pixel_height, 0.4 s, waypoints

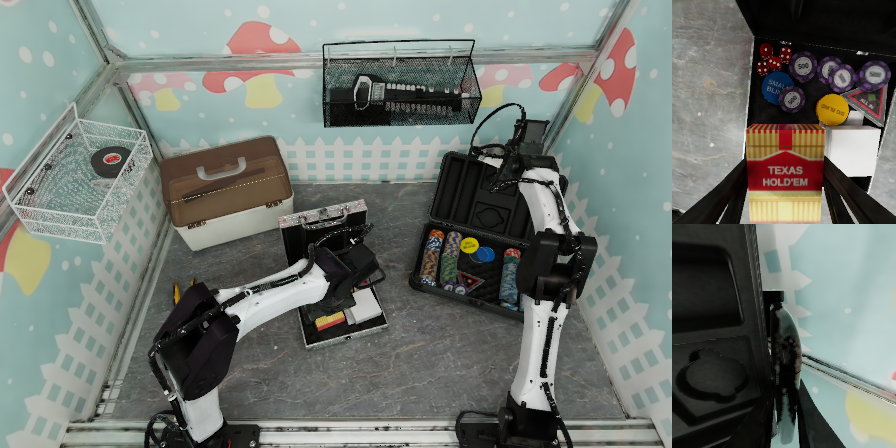R 474 693 775, 30 59 75, 20 -81 55, 17. L -34 794 394, -13 95 28, 92 1 39, 66. Camera 883, -1 78 62, 100 1 0

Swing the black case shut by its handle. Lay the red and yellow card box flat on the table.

R513159206500500502483 L301317091500500499498
